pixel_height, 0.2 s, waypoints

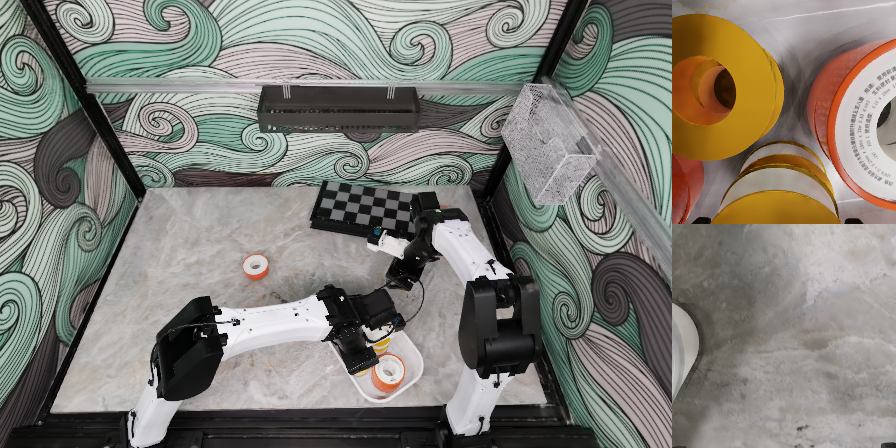R 153 772 497, -30 94 15, 45 0 89, 80. L 58 826 313, 21 97 7, 36 -1 -93, 57. Camera 888, 0 77 64, 100 -1 0

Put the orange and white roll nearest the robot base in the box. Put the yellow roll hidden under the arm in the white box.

R396272116500500500501 L358356048500501501488
